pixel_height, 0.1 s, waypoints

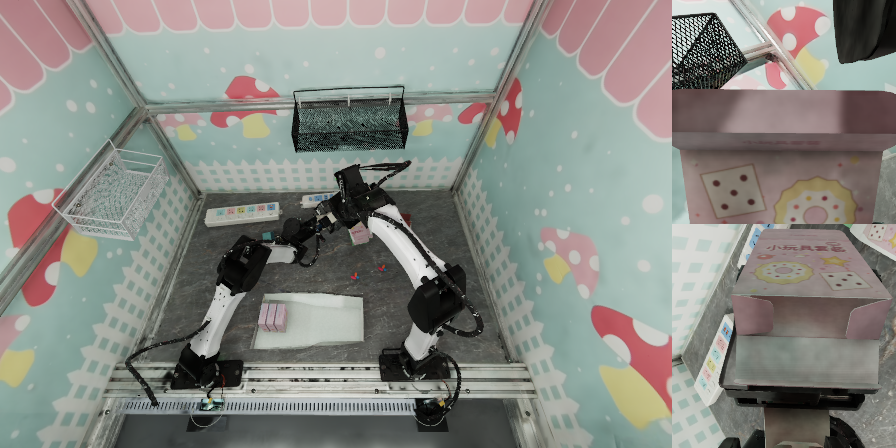R -9 662 551, -32 76 56, 54 63 -55, 36. L 8 728 620, 85 -36 39, 53 62 -58, 65. Camera 922, -2 80 60, 100 2 0

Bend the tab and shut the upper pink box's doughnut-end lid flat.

R339211239498502498499 L344207193501500499495
